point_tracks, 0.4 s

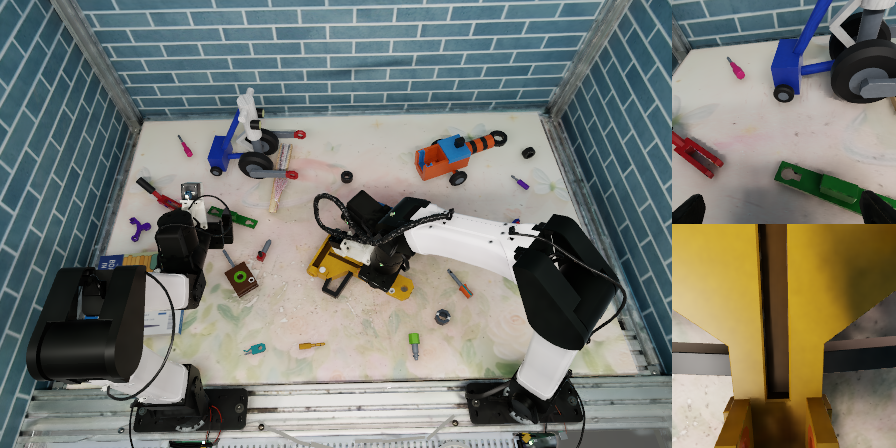R 85 109 856, -8 45 89, 48 -76 43, 34. L -287 -26 897, -9 -58 81, 99 0 11, 92. Camera 833, -1 -51 -86
0: (388.3, 254.3, 0.749)
1: (371.4, 287.6, 0.844)
2: (382.8, 266.3, 0.867)
10: (193.1, 246.5, 0.800)
11: (230.1, 212.3, 0.903)
12: (177.3, 211.9, 0.891)

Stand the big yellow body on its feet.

0: (377.4, 240.9, 0.749)
1: (366.3, 276.3, 0.843)
2: (367.4, 258.8, 0.863)
